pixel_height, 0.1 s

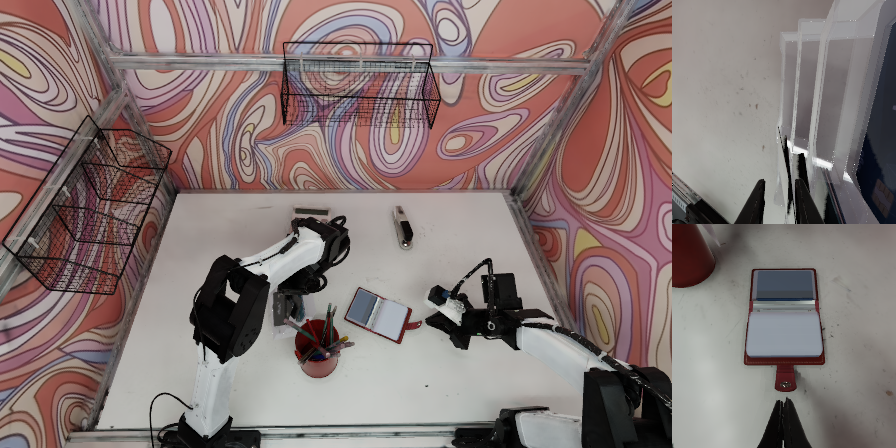R 235 815 368, -67 68 31, 42 0 91, 0. L -117 801 443, -49 87 8, 86 46 23, 22. Camera 891, 1 77 63, 100 -1 0

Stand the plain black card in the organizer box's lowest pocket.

R431322077500500500500 L283291087500499499499
